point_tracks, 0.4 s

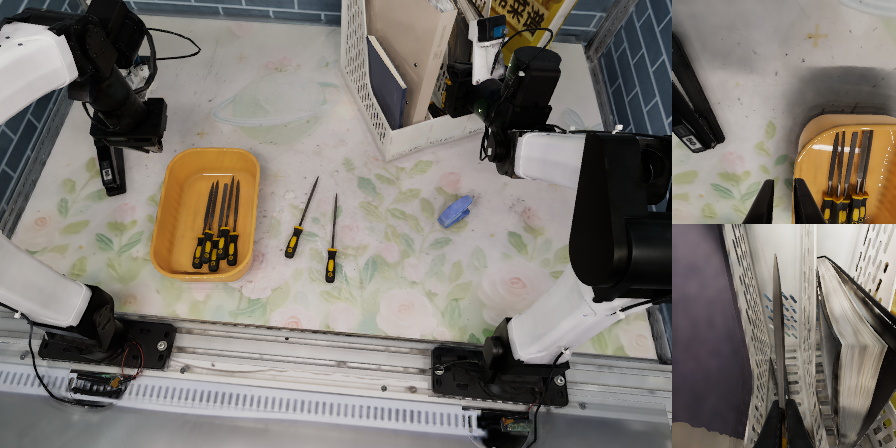R 204 -265 738, -32 -68 65, 94 -27 18, 4. L -309 -131 719, -1 32 95, 100 -1 1, 17. Camera 710, 0 -43 -90
0: (494.3, 104.7, 0.660)
1: (448.6, 71.0, 0.736)
2: (460.9, 68.1, 0.740)
10: (116.9, 103.4, 0.605)
11: (162.1, 145.7, 0.719)
12: (140.1, 145.8, 0.719)

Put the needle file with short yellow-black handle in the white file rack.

0: (488.5, 116.1, 0.685)
1: (446.2, 80.0, 0.759)
2: (456.3, 77.3, 0.762)
10: (116.9, 103.4, 0.605)
11: (162.0, 145.7, 0.719)
12: (140.1, 145.8, 0.719)
